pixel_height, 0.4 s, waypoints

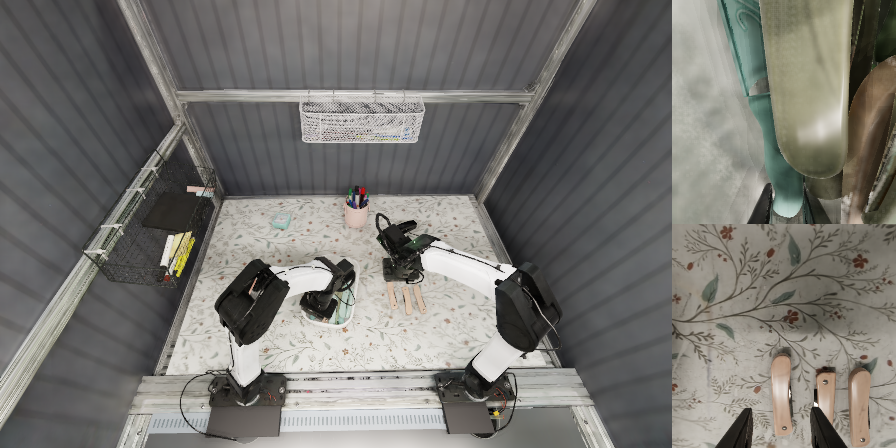R 188 786 439, 0 96 29, 100 -1 1, 35. L -74 862 338, -24 97 -4, 90 20 -39, 17. Camera 880, 0 77 64, 100 0 0

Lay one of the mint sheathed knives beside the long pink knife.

R395275094500500500501 L315305064499500500483
